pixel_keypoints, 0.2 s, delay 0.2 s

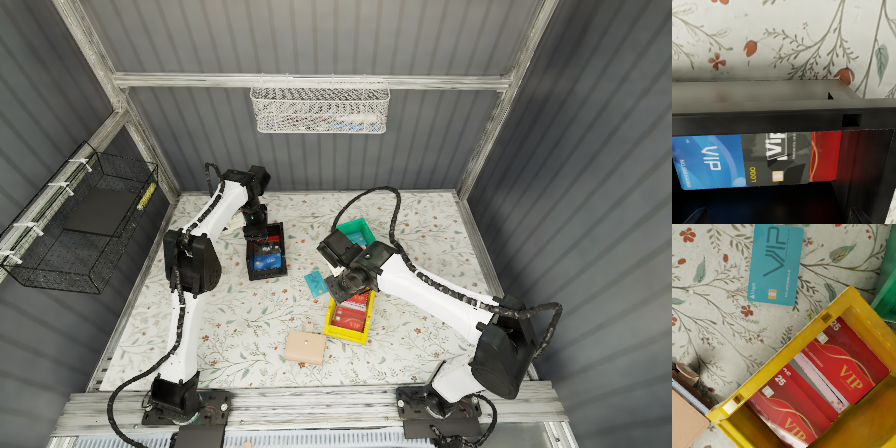R 14 164 781, -19 36 91, 85 -41 34, 0. L -243 33 969, -1 59 81, -15 -80 58, 67. Camera 871, 0 -64 -77

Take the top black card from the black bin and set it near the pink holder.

R518581496502594499509588498 L421480502428499499429528506
